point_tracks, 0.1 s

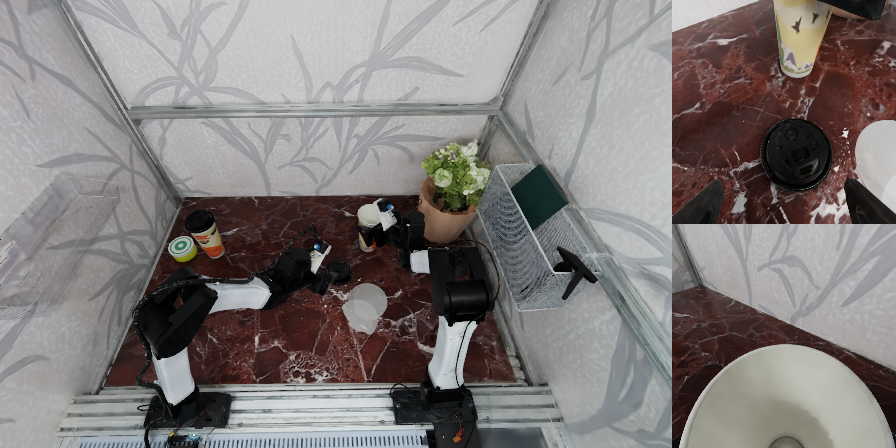R 113 -10 986, -60 -41 69, 78 -48 39, 94. L -38 138 942, 53 -12 84, 76 49 -42, 86. Camera 894, -1 -63 -77
0: (398.0, 237.2, 0.904)
1: (357.5, 229.6, 0.964)
2: (383.3, 212.8, 1.009)
10: (299.2, 278.8, 0.841)
11: (336.8, 278.1, 0.920)
12: (311.3, 259.1, 0.964)

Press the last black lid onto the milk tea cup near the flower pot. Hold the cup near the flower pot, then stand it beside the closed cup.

0: (398.0, 237.2, 0.904)
1: (357.5, 229.6, 0.964)
2: (383.4, 212.7, 1.009)
10: (302.1, 279.0, 0.841)
11: (339.6, 279.7, 0.918)
12: (315.0, 259.9, 0.963)
